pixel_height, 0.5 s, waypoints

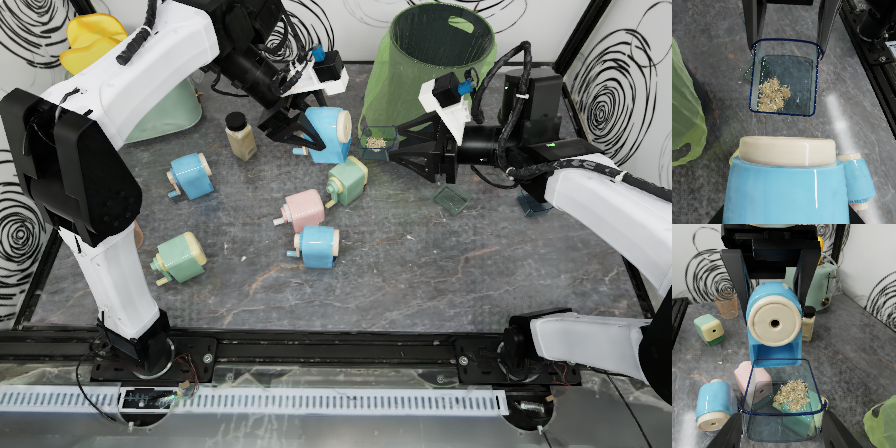R 101 474 411, -92 27 27, 29 3 96, 53. L -23 476 440, 70 69 -16, -21 -2 -98, 57. Camera 703, 0 87 49, 100 0 0

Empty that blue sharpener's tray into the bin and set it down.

R432105280490509503496 L313136219497490501484
